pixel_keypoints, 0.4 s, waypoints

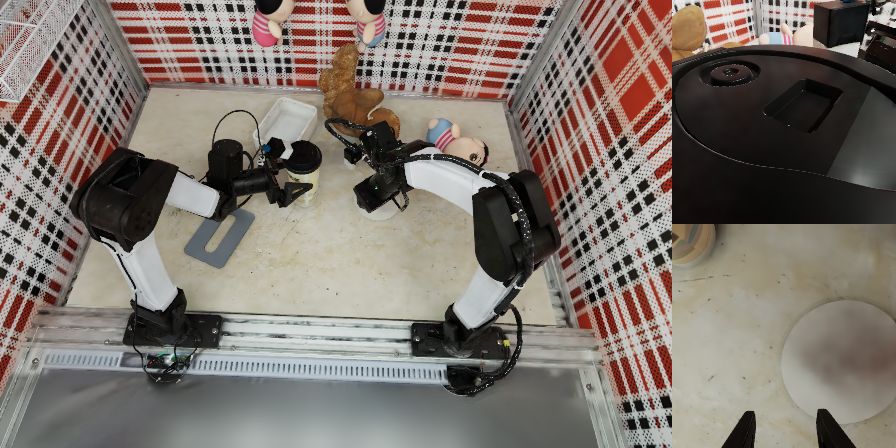R 76 -59 923, -23 24 94, 79 -52 32, 38. L -83 -119 914, 89 -20 42, 39 80 -46, 79. Camera 852, 2 -49 -87

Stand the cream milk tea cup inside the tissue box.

R549438500521474499542453501 L414420462472429468457386465
